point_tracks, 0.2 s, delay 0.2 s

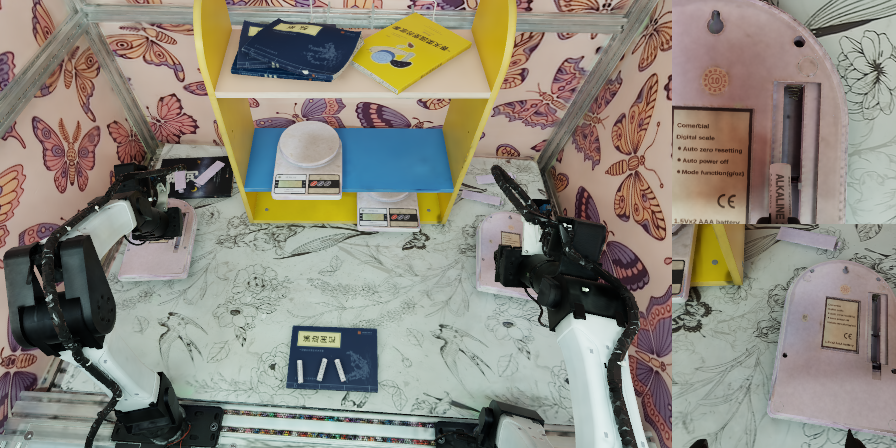R 333 61 742, 4 -17 99, 100 4 -4, 60. L -390 12 940, -3 16 99, 100 -9 4, 9. Camera 848, -1 -57 -82
0: (544.6, 275.4, 0.624)
1: (492.6, 255.7, 0.744)
2: (535.8, 257.6, 0.741)
10: (149.2, 221.0, 0.821)
11: (177.7, 228.7, 0.941)
12: (165.2, 229.8, 0.939)

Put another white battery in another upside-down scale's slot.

0: (544.6, 275.5, 0.624)
1: (492.4, 255.7, 0.744)
2: (536.0, 257.5, 0.741)
10: (149.4, 219.1, 0.822)
11: (175.8, 224.9, 0.941)
12: (167.3, 225.5, 0.941)
